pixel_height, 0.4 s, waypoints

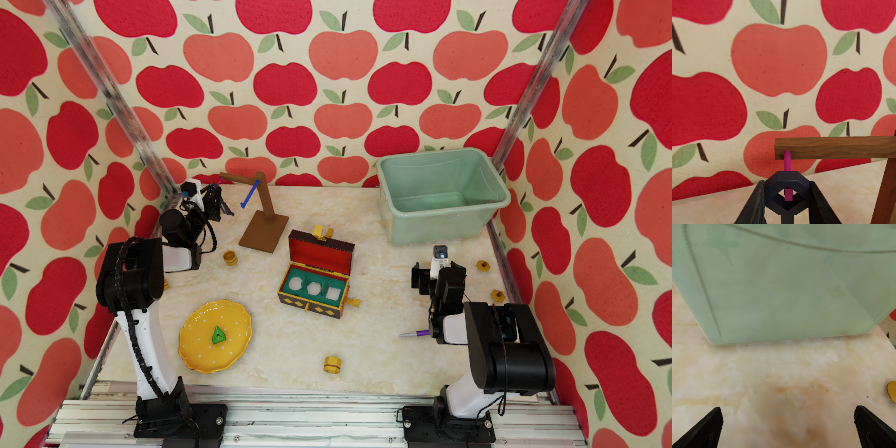R 271 807 464, 12 40 91, 99 -13 -7, 93. L -378 708 676, 27 -11 96, 96 1 -27, 29. Camera 885, -1 79 61, 100 1 0

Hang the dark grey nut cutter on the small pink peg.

R435266078500500500500 L215188176500500500471
